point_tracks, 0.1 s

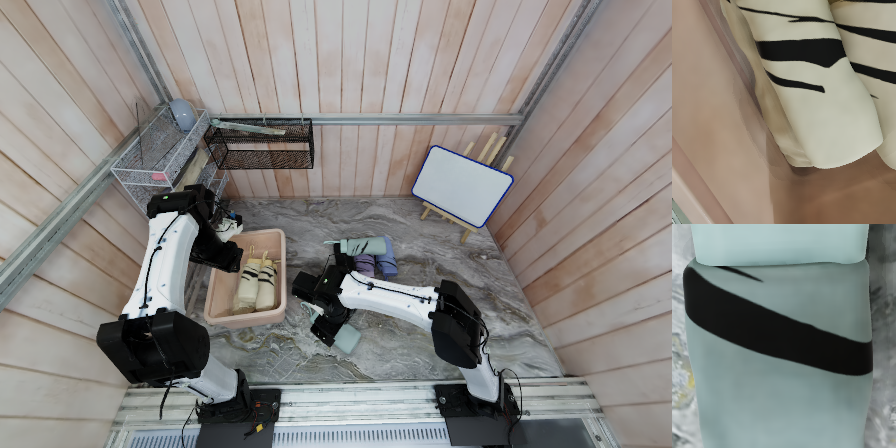R 3 290 713, 5 65 76, 60 -62 50, 84. L -300 111 666, -1 59 81, 96 24 -16, 65. Camera 800, 0 -63 -77
0: (334.9, 308.3, 0.623)
1: (325.7, 340.3, 0.687)
2: (347.4, 310.3, 0.739)
10: (205.9, 241.5, 0.569)
11: (238.5, 269.5, 0.660)
12: (210.4, 261.0, 0.673)

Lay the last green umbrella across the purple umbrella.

0: (333.4, 312.5, 0.651)
1: (322.7, 342.2, 0.717)
2: (344.2, 313.3, 0.770)
10: (206.0, 241.6, 0.569)
11: (238.4, 269.5, 0.660)
12: (210.5, 261.1, 0.673)
